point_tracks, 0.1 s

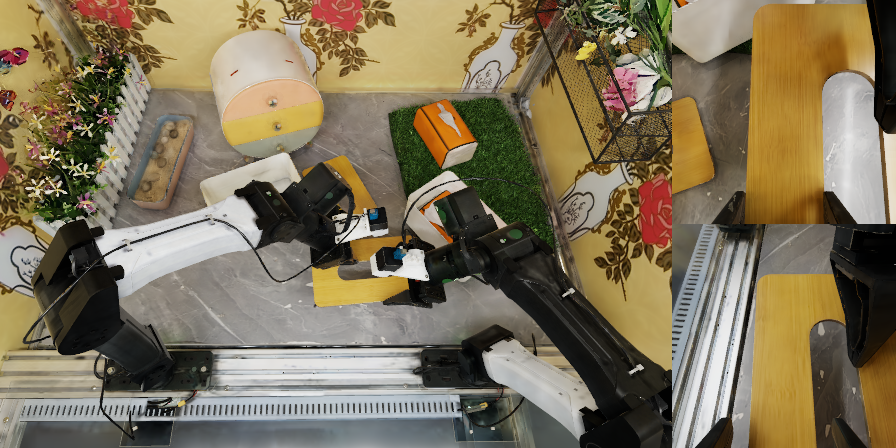R 93 106 708, -72 36 59, -9 -89 44, 61. L 28 48 757, 55 33 77, 10 89 -45, 44. Camera 846, 2 -46 -89
0: (448.3, 263.2, 0.638)
1: (391.7, 306.5, 0.690)
2: (385.0, 262.5, 0.727)
10: (313.3, 229.1, 0.665)
11: (352.5, 265.1, 0.743)
12: (348.6, 234.1, 0.772)

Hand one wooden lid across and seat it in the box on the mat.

0: (445.5, 266.3, 0.652)
1: (390.7, 309.5, 0.704)
2: (383.8, 266.1, 0.741)
10: (313.3, 229.1, 0.665)
11: (352.1, 261.5, 0.746)
12: (349.0, 237.4, 0.768)
